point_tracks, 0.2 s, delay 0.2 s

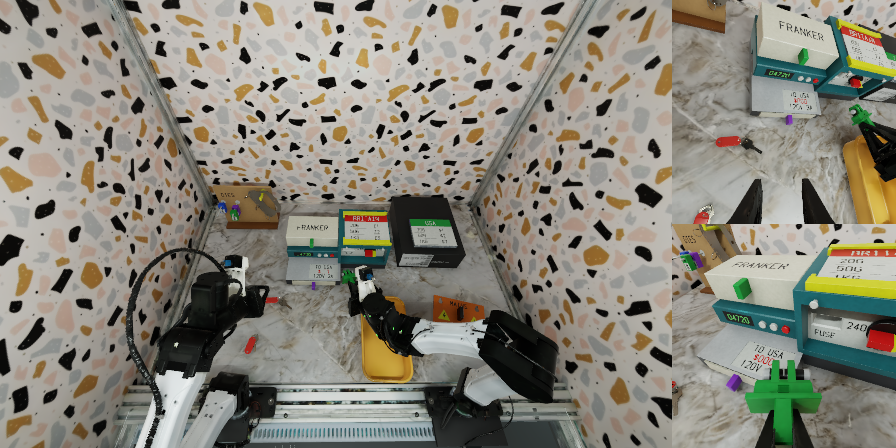R 50 184 849, -42 -45 79, 91 -21 36, 10. L -192 170 711, 32 -17 93, 93 -16 -34, 27. Camera 905, 2 -63 -78
0: (372.9, 311.5, 0.754)
1: (347.9, 285.5, 0.843)
2: (356.8, 282.7, 0.854)
10: (229.5, 311.9, 0.599)
11: (268.9, 289.5, 0.703)
12: (253.4, 290.9, 0.720)

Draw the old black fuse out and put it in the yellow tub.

0: (391.8, 319.4, 0.723)
1: (354.2, 299.0, 0.790)
2: (358.8, 294.9, 0.802)
10: (241.7, 323.9, 0.600)
11: (289.5, 301.5, 0.679)
12: (278.0, 303.9, 0.708)
